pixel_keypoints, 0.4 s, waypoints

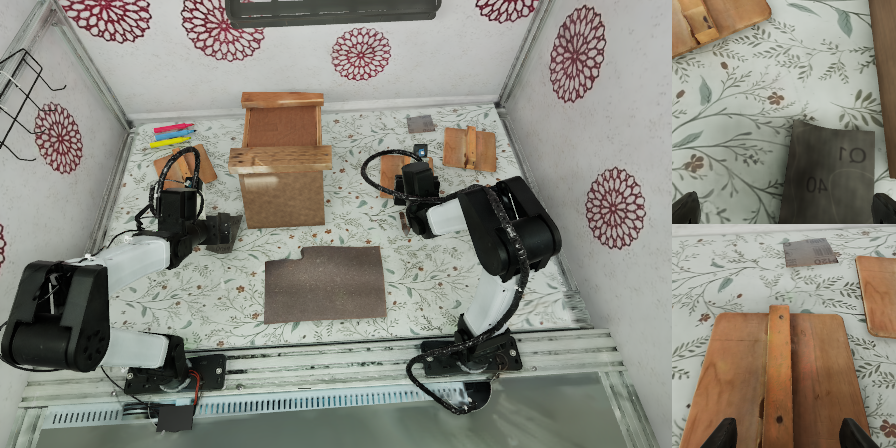R 197 -111 1005, 8 -45 89, 100 4 -7, 55. L -310 -1 950, -1 -18 98, 100 0 1, 93. Camera 861, -2 -53 -85

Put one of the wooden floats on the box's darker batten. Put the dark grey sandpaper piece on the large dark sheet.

R580460501559432501591434501 L363510497406504495359502502
